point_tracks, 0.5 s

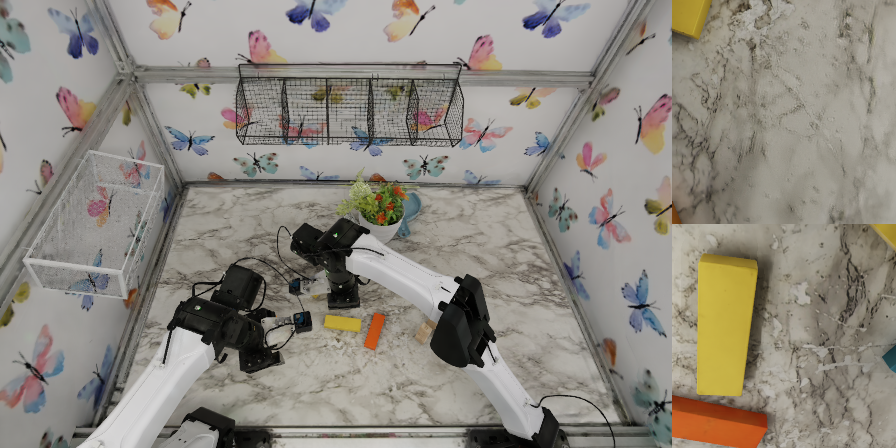R 21 164 856, 10 51 85, -5 -85 52, 55. L -120 249 742, 38 46 80, 21 80 -56, 50. Camera 885, 2 -62 -79
0: (340.5, 273.8, 0.754)
1: (346.1, 310.0, 0.837)
2: (344.0, 279.3, 0.876)
10: (241.4, 334.4, 0.645)
11: (278.6, 365.1, 0.722)
12: (274.3, 330.6, 0.761)

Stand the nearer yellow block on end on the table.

0: (328.2, 286.9, 0.776)
1: (329.7, 326.7, 0.847)
2: (333.6, 296.9, 0.893)
10: (231.8, 341.6, 0.652)
11: (268.3, 375.4, 0.723)
12: (266.4, 340.1, 0.766)
